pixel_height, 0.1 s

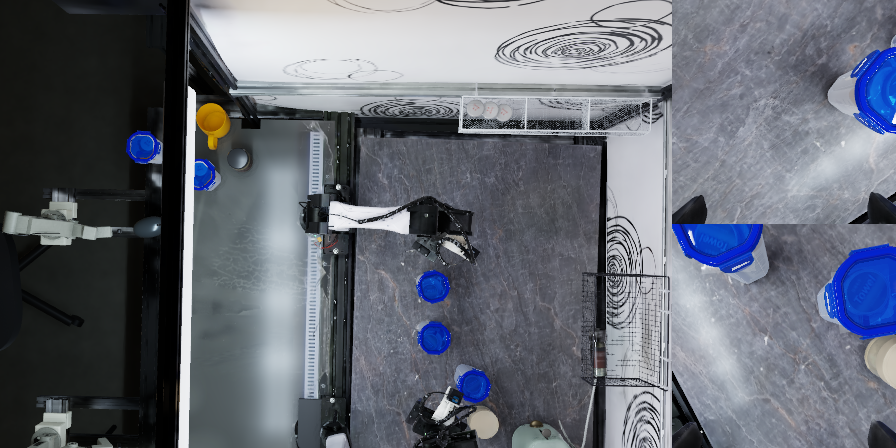R 234 1775 -442, 12 94 30, 90 3 -44, 93. L 253 1781 -1, 29 93 -22, -59 -1 -81, 94. Camera 2016, -1 100 2, 100 1 0

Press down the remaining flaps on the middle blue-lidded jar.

R435413247504500497501
